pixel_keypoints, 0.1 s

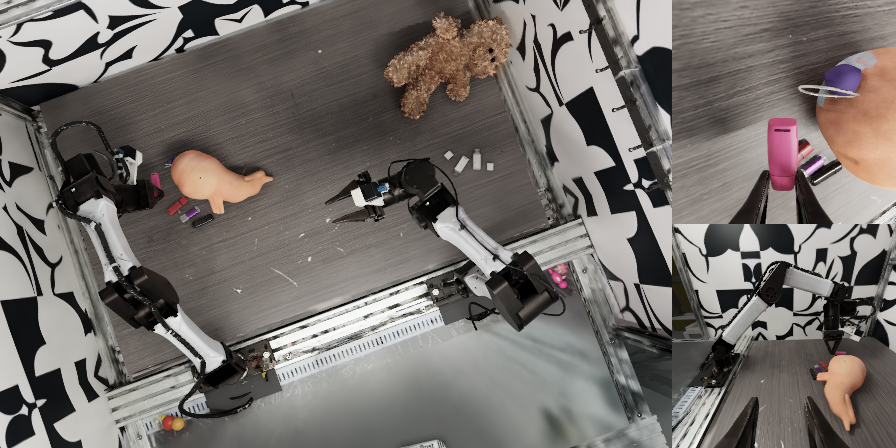R -2 -26 1130, -94 35 -1, -35 -93 8, 34. L -431 -69 1339, 36 -9 93, 92 -14 -37, 19. Camera 1389, 0 -5 -100

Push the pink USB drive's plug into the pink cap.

R554448496505499495493458495 L291465521335466518325471517
